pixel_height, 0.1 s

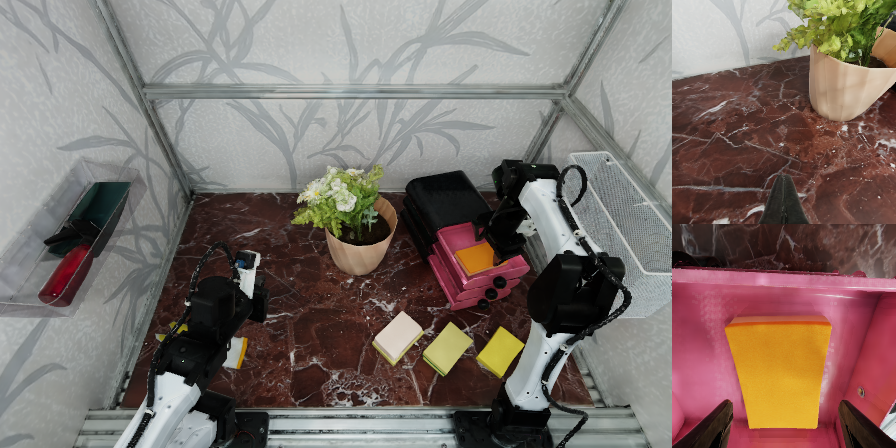R 381 701 499, -2 100 -1, 30 0 -96, 75. L -168 675 394, 27 43 86, 95 -1 -30, 0. Camera 882, 0 77 64, 100 0 0

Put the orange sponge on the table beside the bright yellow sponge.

R486252166501498499499 L261281208
